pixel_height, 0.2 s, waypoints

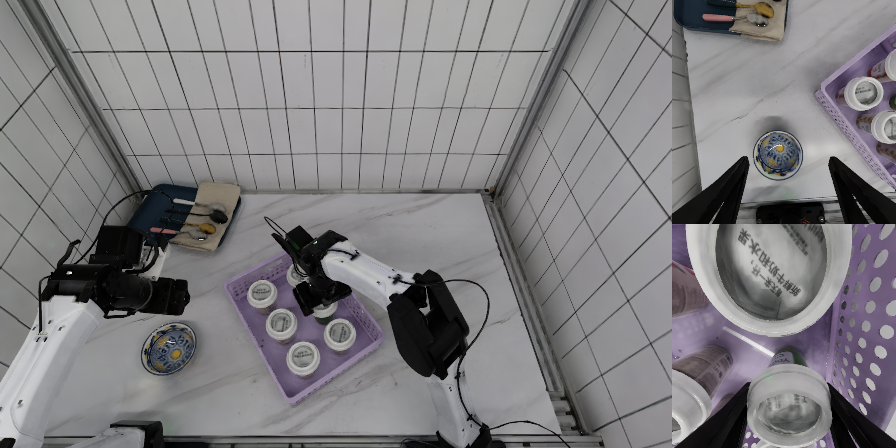R -37 821 435, -4 99 9, 88 -1 48, 71. L -356 697 381, 4 91 40, 100 0 -9, 85. Camera 889, 0 77 64, 100 0 0

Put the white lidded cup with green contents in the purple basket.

R320301071504500504495 L165298192500500500501
